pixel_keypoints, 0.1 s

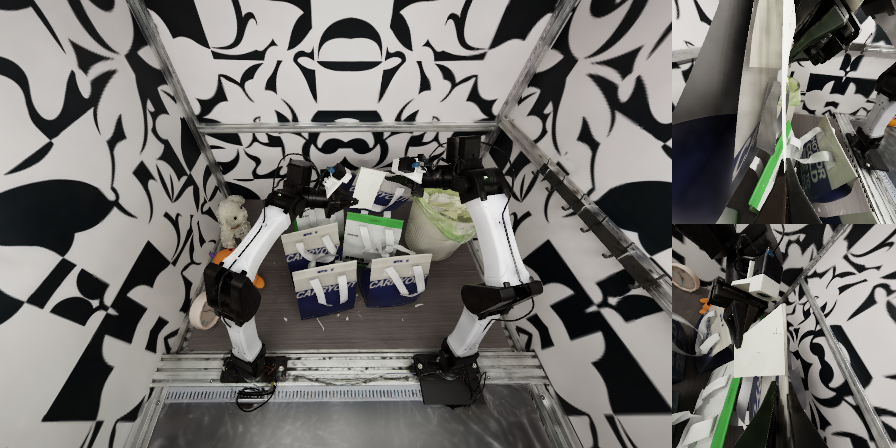R 155 -135 670, -82 -13 55, 16 -99 1, 10. L 55 -68 722, 96 6 28, 15 73 -67, 0. Camera 893, 1 -63 -78

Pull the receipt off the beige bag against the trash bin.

R599430500554433501555424501 L479461501519469507517465499
